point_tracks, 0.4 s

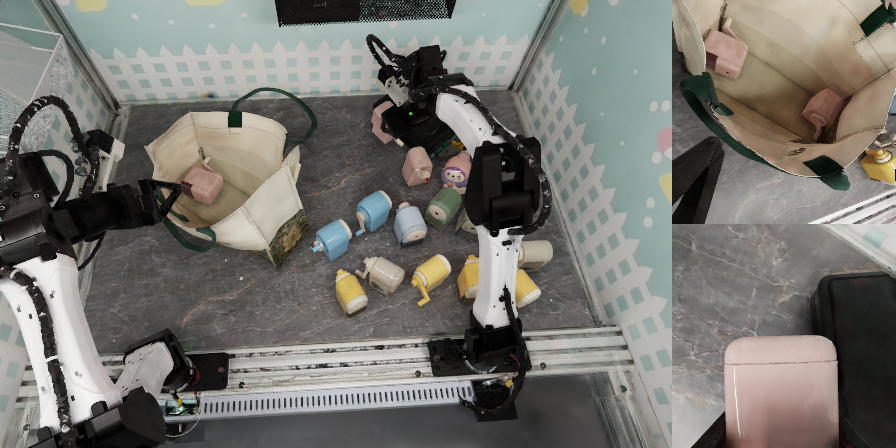R 141 -248 1004, -32 1 95, 79 -55 27, 54. L -304 -52 687, 41 -35 84, 90 -3 -44, 95. Camera 873, 0 -49 -87
0: (419.3, 108.0, 0.890)
1: (382.6, 129.3, 0.994)
2: (405.5, 114.4, 1.014)
10: (86.6, 216.7, 0.586)
11: (177.9, 190.2, 0.662)
12: (129.5, 194.6, 0.712)

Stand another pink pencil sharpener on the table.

0: (418.9, 116.1, 0.903)
1: (389.1, 136.6, 1.011)
2: (398.9, 130.1, 1.022)
10: (85.0, 215.7, 0.579)
11: (177.6, 189.0, 0.654)
12: (128.6, 191.5, 0.705)
